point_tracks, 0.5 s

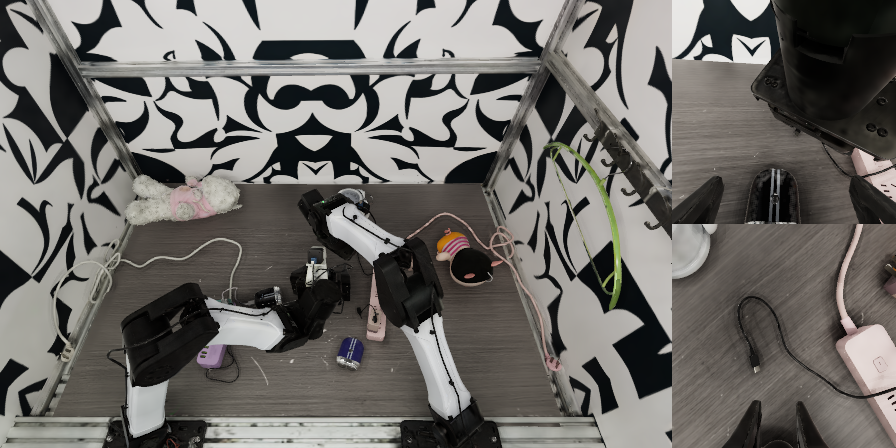R 32 63 1000, 29 30 91, 78 48 -40, 26. L -26 113 921, 15 -53 84, 99 2 -16, 88. Camera 891, 0 -63 -78
0: (334.8, 235.4, 0.890)
1: (341.0, 243.1, 1.009)
2: (354.5, 251.7, 0.990)
10: (316.0, 303.8, 0.820)
11: (346.8, 270.5, 0.912)
12: (304.3, 268.7, 0.929)

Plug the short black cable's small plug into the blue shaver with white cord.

0: (350.3, 231.9, 0.817)
1: (341.9, 247.6, 0.930)
2: (359.4, 253.2, 0.922)
10: (319.2, 318.4, 0.736)
11: (353.5, 285.4, 0.831)
12: (312.5, 281.0, 0.851)
